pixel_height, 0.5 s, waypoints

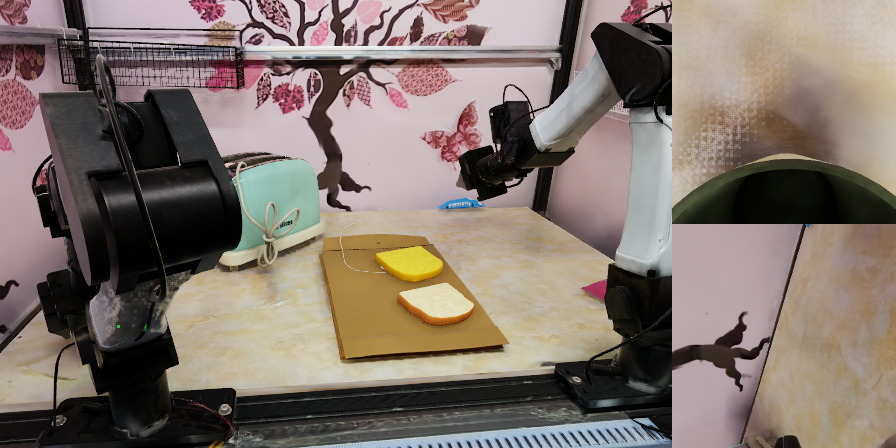R 273 251 958, -29 46 84, 31 87 -38, 0. L -336 351 569, -30 87 39, 78 0 62, 79. Camera 399, 0 34 94, 100 0 0

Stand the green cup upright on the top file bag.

R462183148500500500500 L101288094499505499498
